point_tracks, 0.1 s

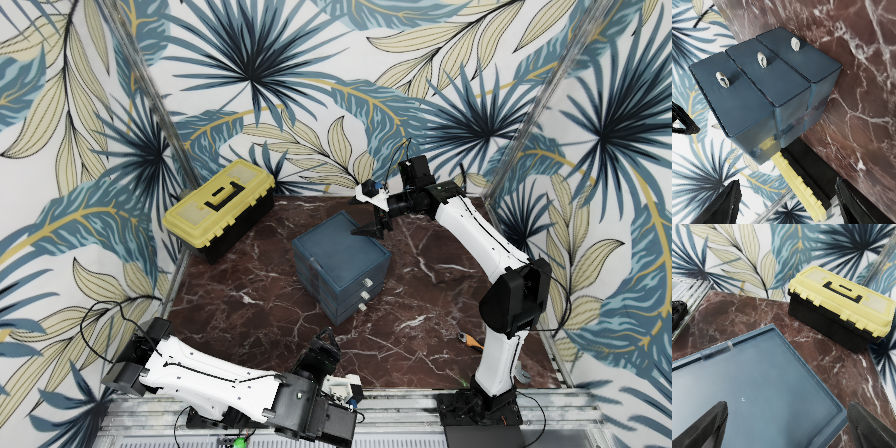R 47 -18 777, -91 24 33, -5 -87 50, 88. L -35 263 673, 18 -36 92, -48 78 40, 66. Camera 894, 1 -63 -78
0: (400.5, 204.4, 0.737)
1: (356.1, 235.5, 0.750)
2: (352.8, 199.3, 0.804)
10: (305.7, 389.7, 0.563)
11: (311.5, 354.8, 0.690)
12: (329.5, 330.6, 0.656)

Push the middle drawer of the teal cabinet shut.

0: (399.7, 205.0, 0.741)
1: (355.7, 236.3, 0.753)
2: (352.4, 200.2, 0.809)
10: (305.6, 389.7, 0.563)
11: (311.4, 354.9, 0.690)
12: (329.5, 330.5, 0.656)
